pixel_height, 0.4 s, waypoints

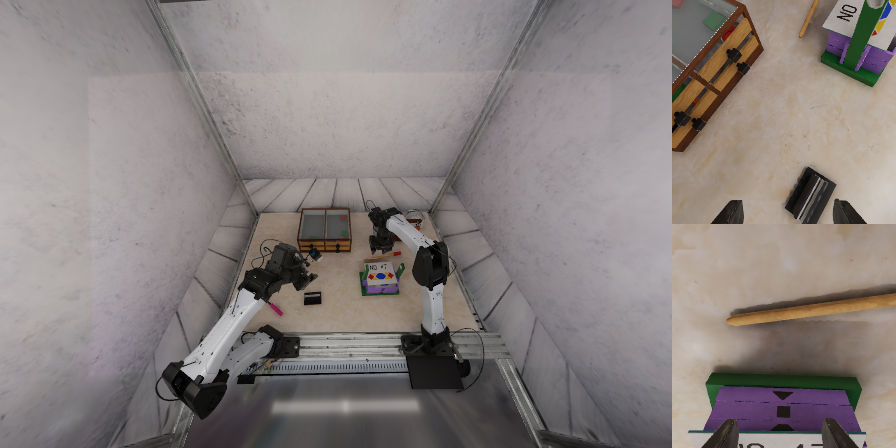R 203 786 495, -2 100 -6, 100 3 4, 49. L -98 664 332, 49 74 47, 58 12 -80, 50. Camera 902, 0 76 65, 100 0 0

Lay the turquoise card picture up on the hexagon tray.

R379254113493501497501 L308271236502497503501
